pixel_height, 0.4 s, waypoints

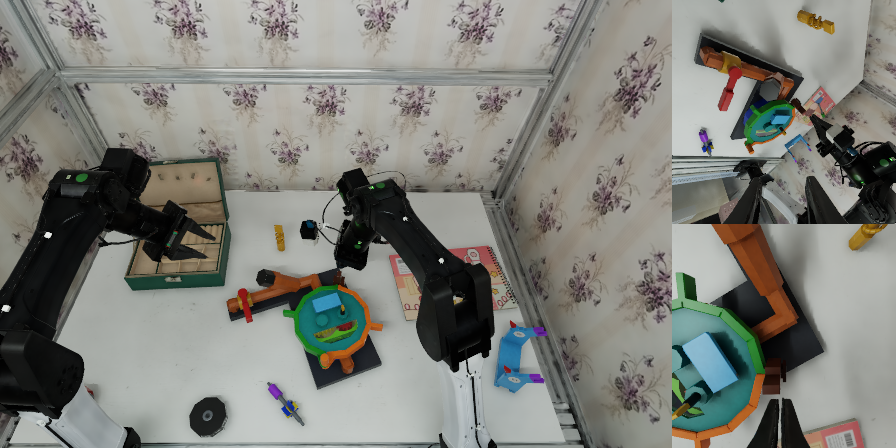R 23 729 507, -30 95 7, 18 -2 98, 1. L -244 602 456, 62 76 19, 45 -54 71, 31. Camera 867, 1 76 65, 100 -2 0

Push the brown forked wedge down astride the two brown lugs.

R341266134495508487501 L204245265500500500499
